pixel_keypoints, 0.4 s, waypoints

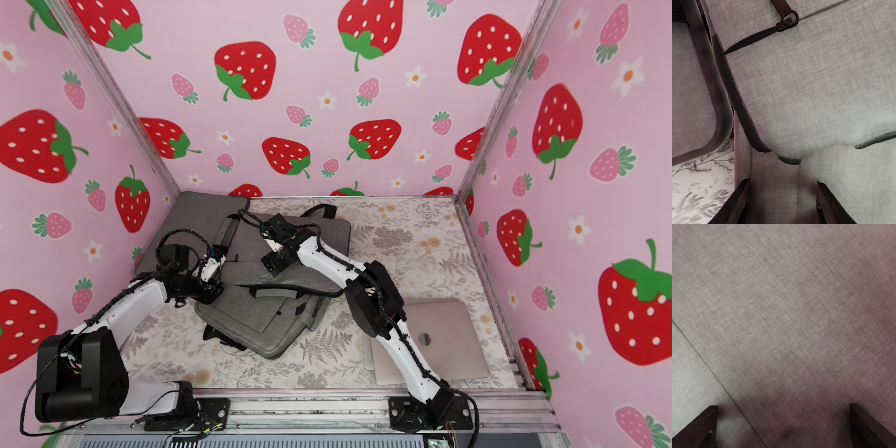R -178 110 941, -36 25 90, 70 -56 44, 89. L -370 198 891, 21 25 94, 90 33 -29, 43. Camera 879, -2 -63 -78

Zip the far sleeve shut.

R453546508429568505457535508 L359598495393606498372597494
